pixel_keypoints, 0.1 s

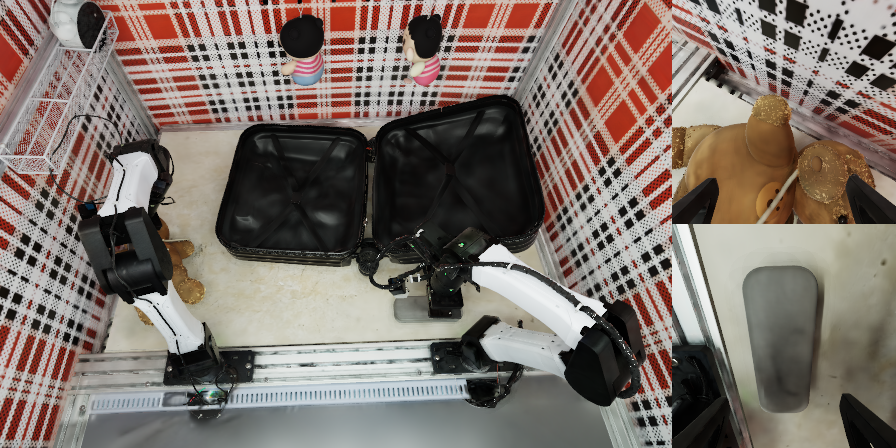R 228 170 872, 1 51 86, 0 -86 51, 81. L -477 24 875, -59 64 49, -50 -77 40, 87. Camera 930, -1 -50 -86

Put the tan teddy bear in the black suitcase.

R611580500602645498596578502 L313467502288495503301550495
